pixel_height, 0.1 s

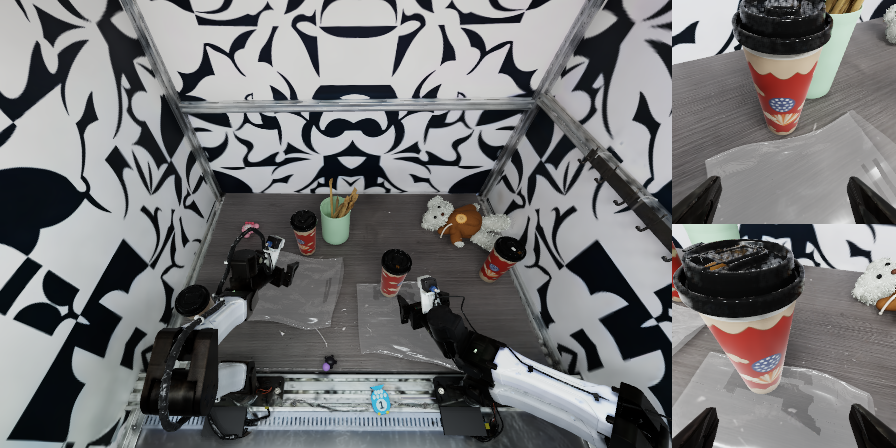R 227 773 355, -22 41 88, 97 -2 25, 87. L -169 777 478, 41 47 78, 89 -1 -46, 88. Camera 895, 0 78 62, 100 0 0

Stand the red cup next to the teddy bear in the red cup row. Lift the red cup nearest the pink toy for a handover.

R413292140505500505501 L286251132508503498501
